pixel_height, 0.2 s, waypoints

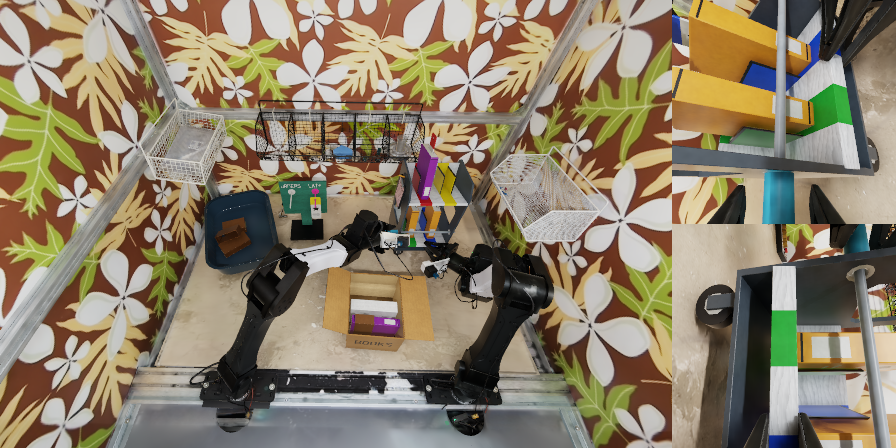R 332 801 557, -66 16 74, 0 -98 22, 16. L 196 744 571, 75 41 52, 3 77 -64, 37. Camera 880, 1 77 63, 100 -1 0

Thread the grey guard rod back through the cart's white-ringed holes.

R429246079501500500484 L390233134500502501501
